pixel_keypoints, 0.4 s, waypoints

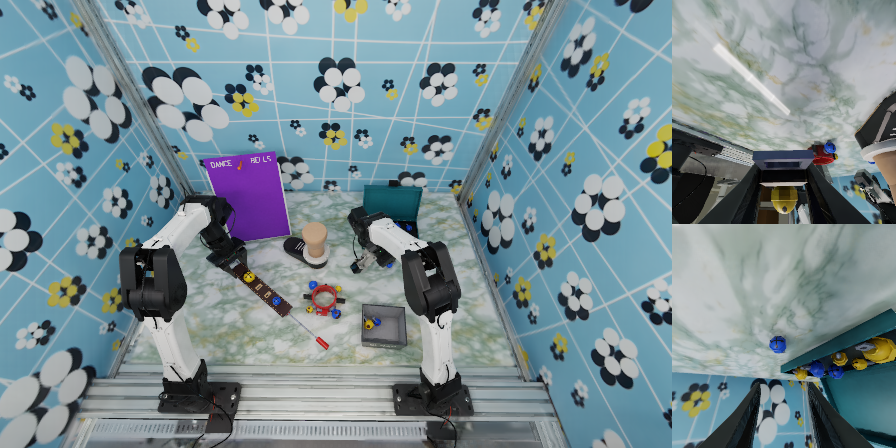R 176 105 956, 47 35 81, -45 -70 56, 48. L -296 142 868, 28 77 58, 62 -60 50, 40. Camera 880, 0 -63 -78

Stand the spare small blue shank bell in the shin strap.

R539533499557563496544537502 L384526501407565489401572512
